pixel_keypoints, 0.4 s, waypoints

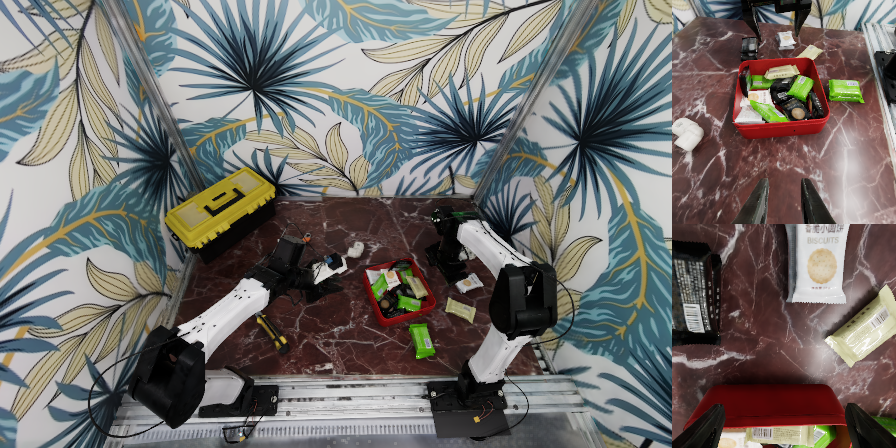R 337 153 904, 10 64 76, 34 69 -64, 85. L 5 168 790, 82 24 53, 18 76 -62, 22. Camera 895, 2 -62 -78

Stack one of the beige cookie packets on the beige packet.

R598539473583552479602596467 L464581500503602497500578503
